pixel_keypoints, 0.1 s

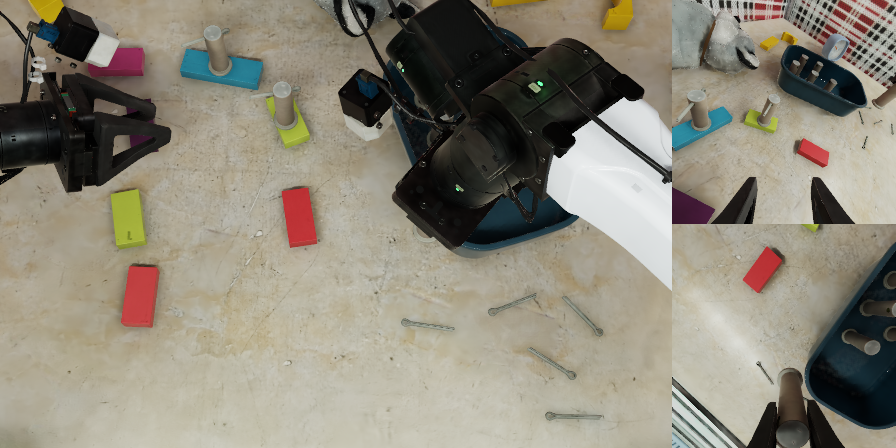R 83 -18 747, -18 23 96, 63 -72 29, 20. L -176 -94 809, 86 -14 49, 46 64 -62, 37. Camera 853, 0 -36 -93

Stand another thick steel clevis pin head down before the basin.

R587479476539518488557499478 L156455454306449443286404459
